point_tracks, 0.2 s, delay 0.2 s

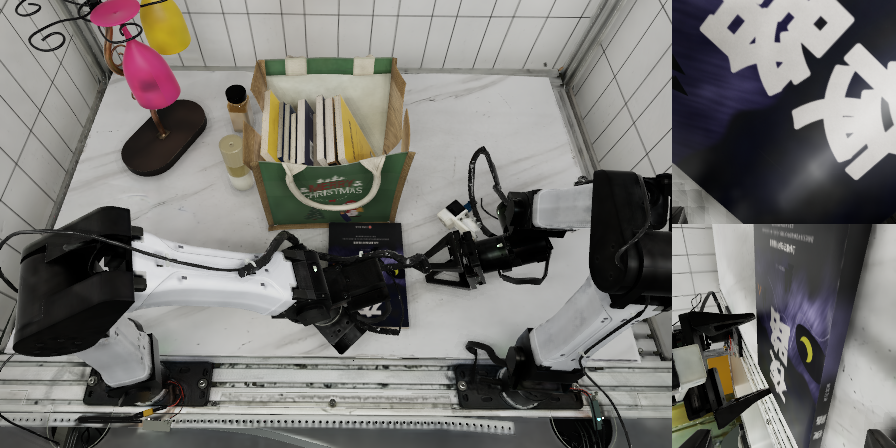R 163 81 760, -92 27 30, 39 42 82, 74. L -5 153 756, 13 27 95, 67 68 -28, 92. Camera 752, 0 -49 -87
0: (498.0, 253.2, 0.724)
1: (422.1, 260.8, 0.721)
2: (433.6, 278.5, 0.799)
10: (321.9, 304.8, 0.642)
11: (354.8, 335.1, 0.740)
12: (311.9, 288.0, 0.772)

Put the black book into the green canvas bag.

0: (497.5, 253.7, 0.724)
1: (421.8, 260.9, 0.720)
2: (433.0, 279.9, 0.796)
10: (322.9, 290.4, 0.643)
11: (357.1, 319.3, 0.743)
12: (312.1, 275.0, 0.773)
